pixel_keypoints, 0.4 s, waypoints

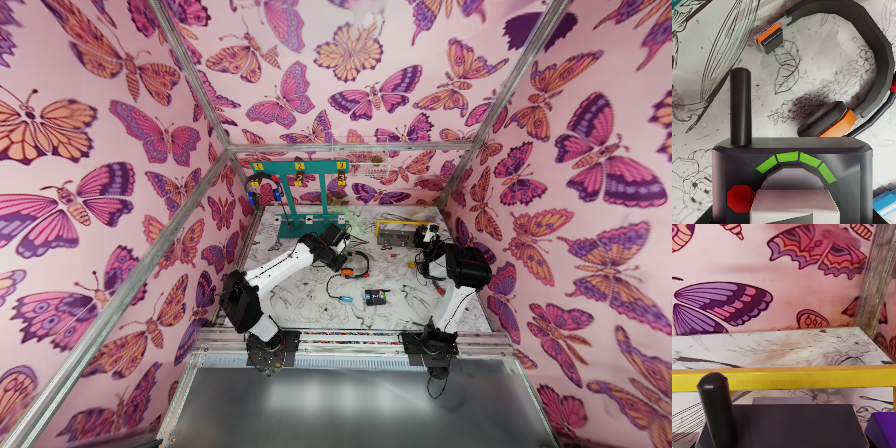R 449 37 960, 15 -70 70, 99 9 -11, 64. L 0 155 806, 27 34 90, 76 49 -42, 64. Camera 872, -2 -63 -78

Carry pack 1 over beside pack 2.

R591540505579514510592516514 L506542488520559488509544486
